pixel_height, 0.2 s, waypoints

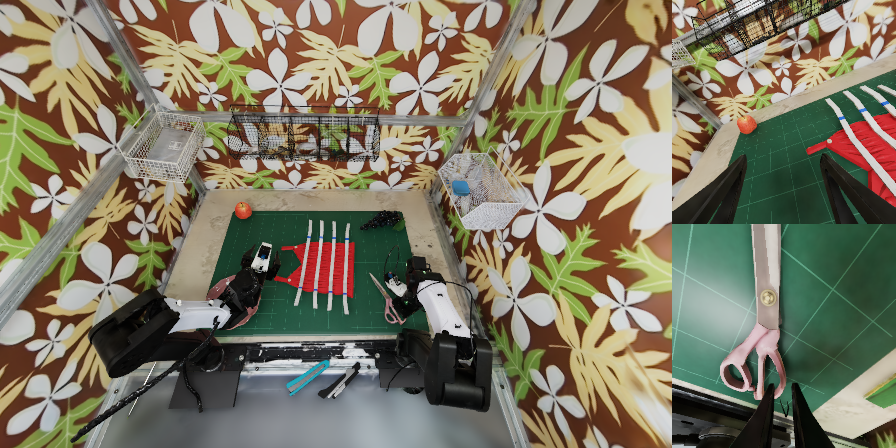R 255 846 264, 0 100 2, 85 -1 53, 19. L -231 734 425, 6 15 99, 93 35 -11, 72. Camera 880, 2 80 60, 100 -2 0

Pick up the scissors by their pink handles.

R403311019499503501499 L265251146500500500499
